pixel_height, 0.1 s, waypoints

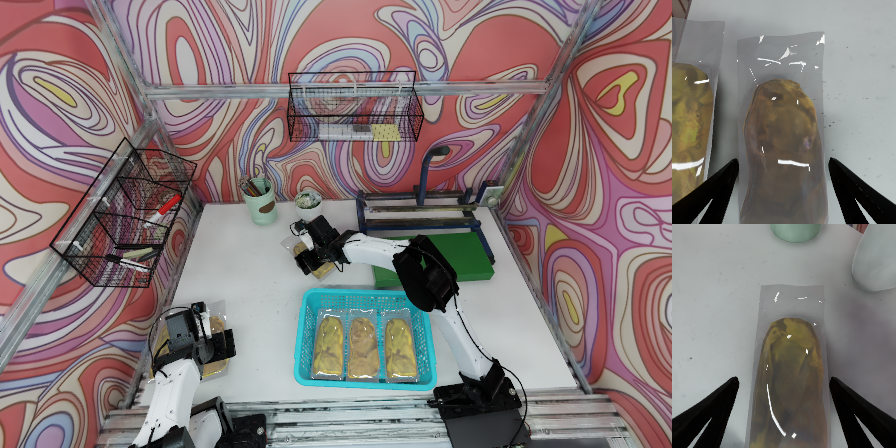R -91 837 595, -44 78 44, 71 1 70, 92. L -340 847 311, -12 87 47, 97 0 25, 92. Camera 880, -1 75 66, 100 1 0

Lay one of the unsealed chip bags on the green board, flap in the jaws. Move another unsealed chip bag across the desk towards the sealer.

R312258022499503498500 L213345025502500501499
